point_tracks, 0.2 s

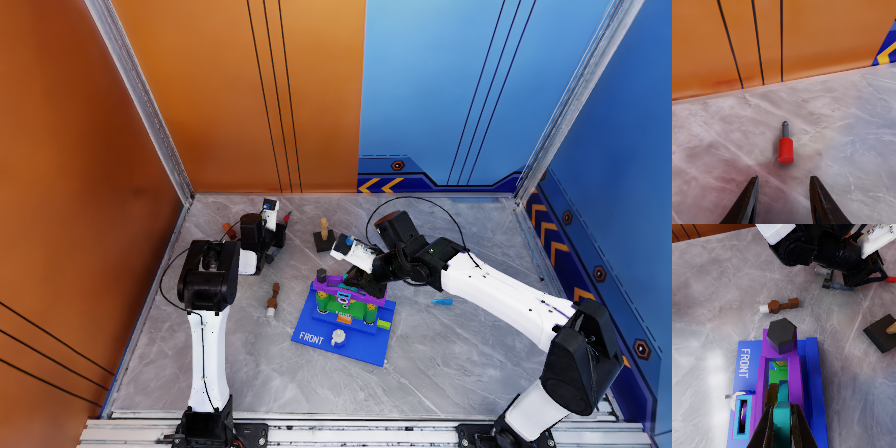R 31 125 787, -68 31 67, 29 -72 63, 10. L -181 -2 1111, 27 -43 86, 96 21 -19, 39. Camera 872, -1 -66 -75
0: (391.0, 267.2, 0.707)
1: (347.7, 284.6, 0.778)
2: (351.2, 273.9, 0.797)
10: (262.3, 241.1, 1.008)
11: (287.8, 225.4, 1.106)
12: (270.8, 221.5, 1.117)

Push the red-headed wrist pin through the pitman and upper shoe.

0: (391.0, 267.2, 0.707)
1: (348.3, 282.9, 0.781)
2: (350.6, 275.6, 0.794)
10: (266.4, 237.9, 1.031)
11: (291.1, 223.8, 1.130)
12: (274.5, 220.2, 1.142)
